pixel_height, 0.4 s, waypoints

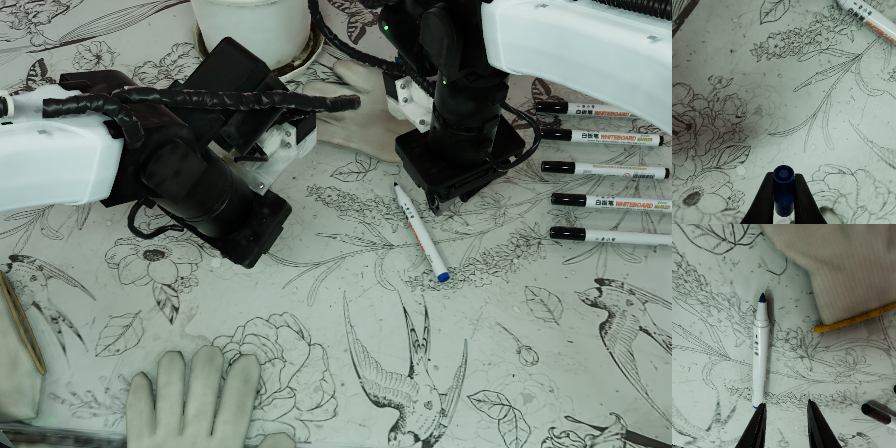R 112 641 408, 2 100 -3, 88 0 47, 29. L -74 628 359, 26 94 22, 79 -7 -61, 13. Camera 703, 0 86 51, 100 0 0

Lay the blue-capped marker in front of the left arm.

R429209054502512500499 L262227083507491495487
